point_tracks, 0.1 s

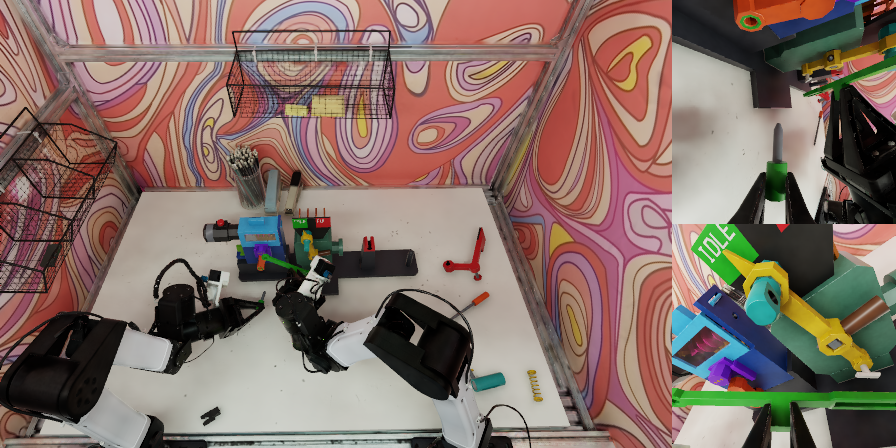R -98 119 901, -22 -60 77, 77 37 51, 13. L -184 197 895, 81 -16 56, 42 -50 -76, 13. Camera 880, 0 -64 -77
0: (302.0, 314.6, 0.808)
1: (288.4, 272.3, 0.892)
2: (300.1, 276.7, 0.909)
10: (205.6, 324.3, 0.828)
11: (259.1, 306.2, 0.883)
12: (255.3, 310.9, 0.908)

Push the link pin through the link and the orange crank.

0: (303.3, 309.3, 0.823)
1: (292.7, 268.9, 0.910)
2: (299.6, 271.6, 0.920)
10: (203.0, 322.9, 0.834)
11: (255.0, 301.3, 0.887)
12: (253.9, 304.9, 0.902)
